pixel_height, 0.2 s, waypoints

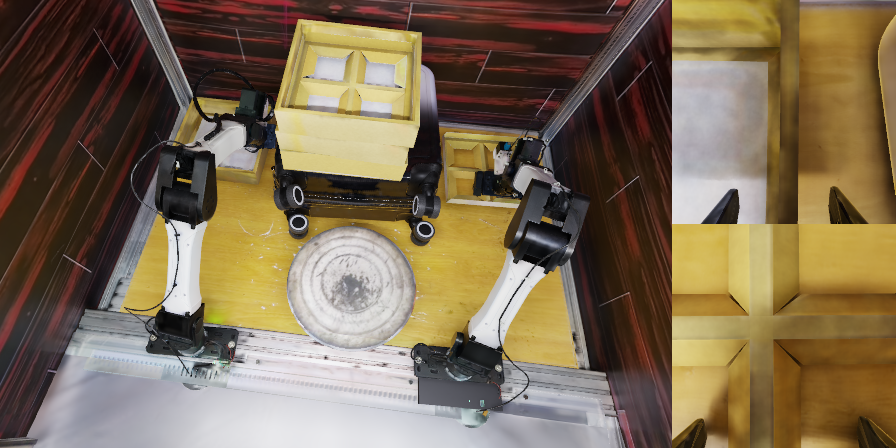R 456 897 586, 5 89 45, 100 0 -10, 86. L -201 866 737, 5 81 58, 100 0 -9, 52. Camera 914, 1 89 46, 100 -1 0

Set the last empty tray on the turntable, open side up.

R487190007498500500499 L265141036499502499500
